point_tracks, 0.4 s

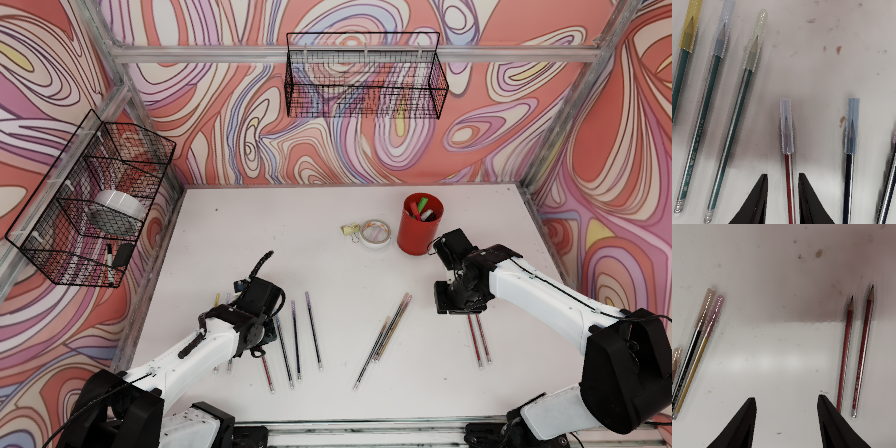R 265 194 850, 1 49 87, 100 0 -1, 44. L -194 256 862, -15 30 94, 95 -23 22, 24. Camera 875, 0 -63 -78
0: (465.2, 290.0, 0.746)
1: (436.0, 307.4, 0.851)
2: (463.5, 307.3, 0.850)
10: (249.7, 331.6, 0.749)
11: (262.7, 329.8, 0.867)
12: (244.2, 335.3, 0.857)

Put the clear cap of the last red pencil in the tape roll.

0: (465.2, 289.9, 0.746)
1: (436.1, 307.4, 0.851)
2: (463.5, 307.3, 0.850)
10: (251.0, 328.9, 0.752)
11: (262.8, 324.2, 0.872)
12: (244.4, 330.6, 0.862)
